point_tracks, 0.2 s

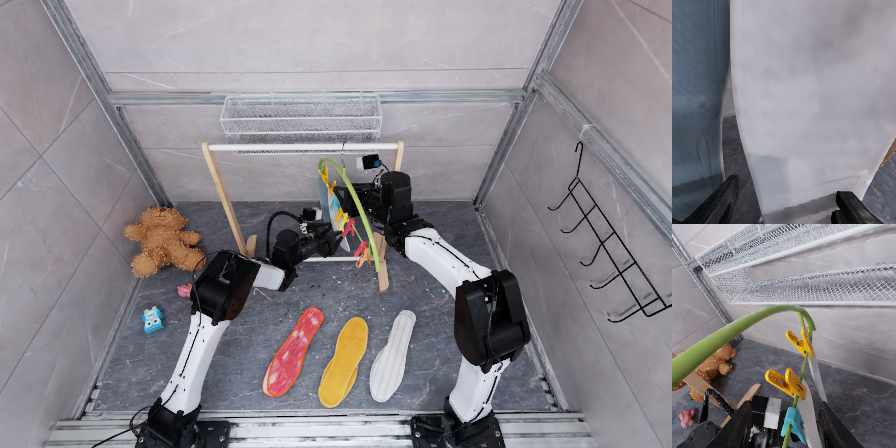R 22 -91 868, -63 -43 64, 76 -21 61, 47. L 2 17 1030, 79 -47 40, 58 35 -73, 60. Camera 895, 0 -66 -75
0: (377.5, 207.6, 0.791)
1: (334.7, 191.1, 0.847)
2: (354.0, 187.4, 0.888)
10: (304.6, 248.9, 0.982)
11: (344.4, 234.4, 1.001)
12: (329.2, 225.0, 1.060)

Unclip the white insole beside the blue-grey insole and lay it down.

0: (377.5, 207.6, 0.791)
1: (334.6, 191.1, 0.847)
2: (354.1, 187.3, 0.889)
10: (304.9, 248.8, 0.981)
11: (343.9, 233.7, 1.003)
12: (330.3, 225.3, 1.056)
